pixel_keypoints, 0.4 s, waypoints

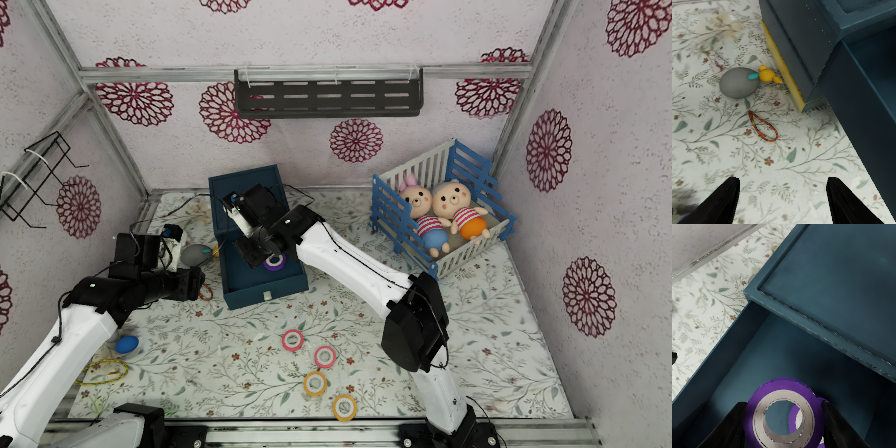R -186 47 816, -48 16 86, 67 -57 47, 52. L -333 118 810, 10 2 99, 99 11 -10, 64. Camera 884, -1 -64 -76

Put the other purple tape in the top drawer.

R429534563405556561425532552 L319591500368583500335576500
